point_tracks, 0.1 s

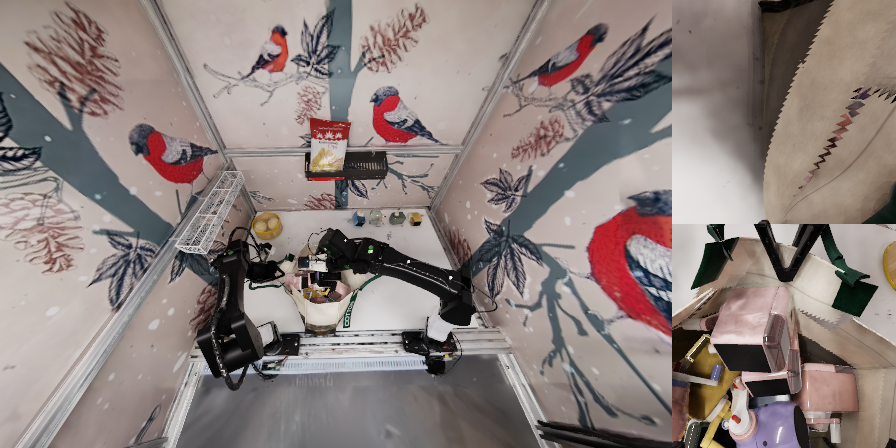R -65 157 664, -62 33 72, -6 -93 37, 88. L -224 204 760, 53 32 78, 84 -32 -44, 10. Camera 884, 0 -65 -76
0: (338.9, 262.2, 0.578)
1: (317.9, 284.4, 0.644)
2: (317.3, 253.3, 0.684)
10: (254.7, 270.7, 0.666)
11: (283.3, 273.6, 0.753)
12: (277.9, 275.2, 0.766)

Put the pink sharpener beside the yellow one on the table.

0: (339.2, 267.5, 0.579)
1: (319.6, 291.3, 0.642)
2: (316.9, 259.1, 0.685)
10: (254.7, 270.7, 0.666)
11: (282.8, 273.8, 0.754)
12: (278.4, 275.1, 0.765)
